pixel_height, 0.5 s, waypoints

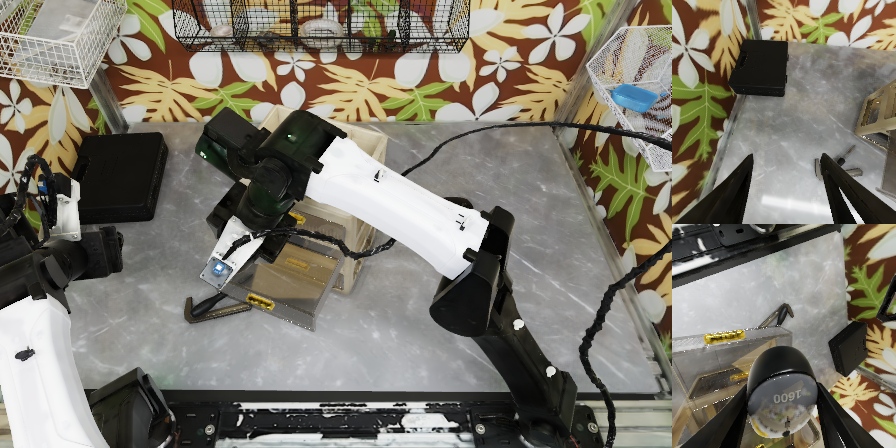R -143 543 365, -43 90 7, -83 -42 38, 62. L -373 557 377, -10 65 75, 99 0 13, 70. Camera 761, 0 80 60, 100 0 0

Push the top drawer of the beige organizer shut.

R255255156492500484459 L095242205500500500499
